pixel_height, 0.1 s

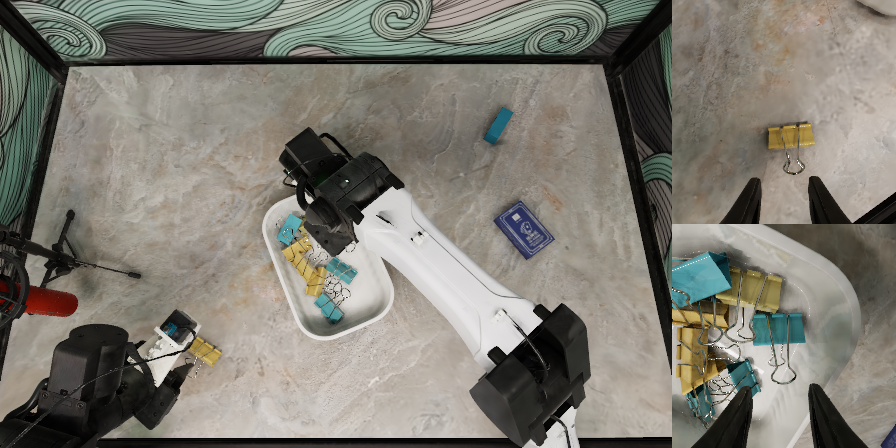R 4 667 210, -3 99 17, 73 -9 68, 37. L -240 669 -1, 23 91 35, 79 3 -61, 36. Camera 753, -1 95 30, 100 1 0

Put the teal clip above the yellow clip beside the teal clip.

R342229066498500499499 L178366102497524499501
